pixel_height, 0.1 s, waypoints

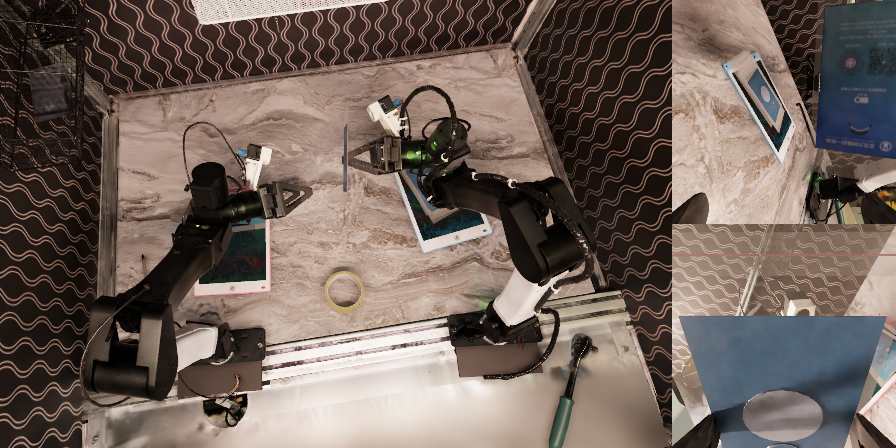R 18 693 358, -99 -5 -9, -8 92 39, 76. L -87 750 309, 91 25 34, 37 -87 -34, 91. Camera 918, -1 95 31, 100 2 0

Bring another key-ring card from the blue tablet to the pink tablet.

R352159227501500500497 L307181209511509484501
